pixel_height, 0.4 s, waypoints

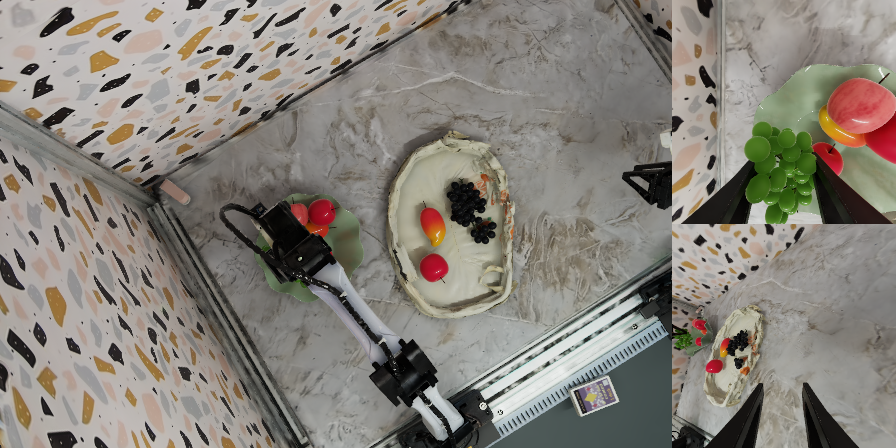R 594 1258 262, -64 64 42, 77 50 40, 38. L -101 1318 106, -28 96 6, 73 17 66, 52. Camera 1430, 0 99 13, 100 0 0

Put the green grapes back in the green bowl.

R635174172500500500500 L282255080499500498495
